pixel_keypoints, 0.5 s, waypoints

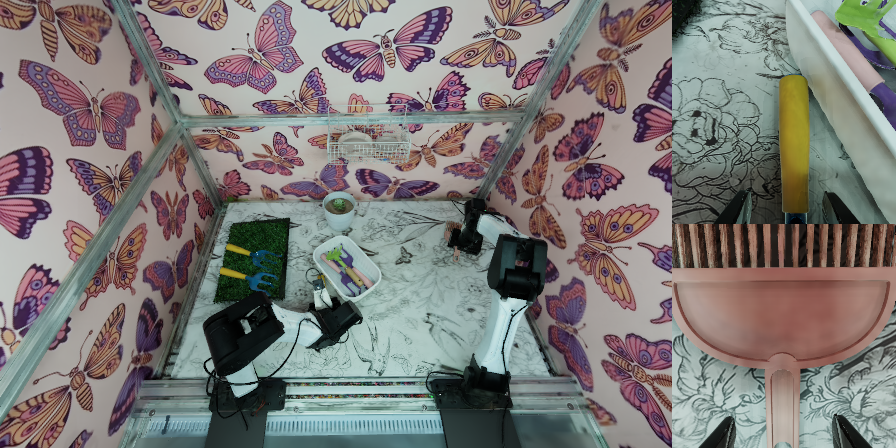R 465 94 1047, 10 44 89, 92 29 -25, 53. L -40 253 920, -12 -24 96, 97 -24 6, 39. Camera 905, -1 -63 -77

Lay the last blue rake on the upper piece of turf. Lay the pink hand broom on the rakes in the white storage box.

R632521514610534514632544512 L491636531495603526481609528
